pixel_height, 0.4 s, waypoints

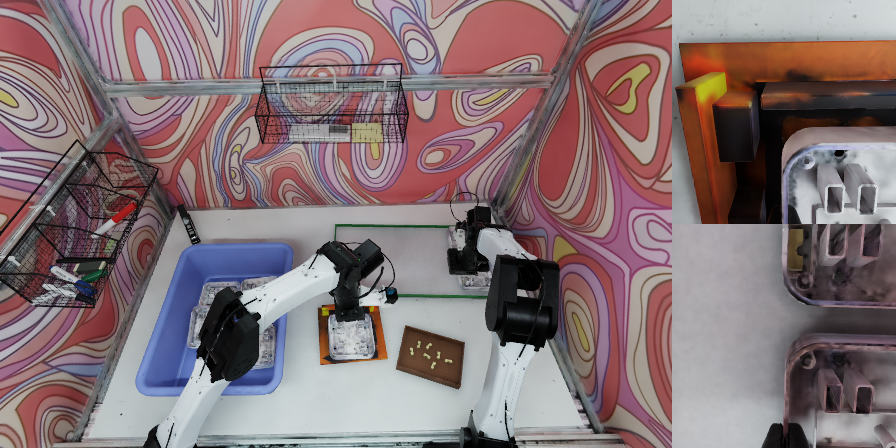R 334 841 560, 1 96 26, 100 0 -4, 2. L 19 800 404, 12 99 1, 7 0 -100, 2. Camera 873, -2 75 66, 100 3 0

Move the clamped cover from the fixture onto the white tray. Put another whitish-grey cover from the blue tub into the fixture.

R458274023496500500517 L352316060499499501498
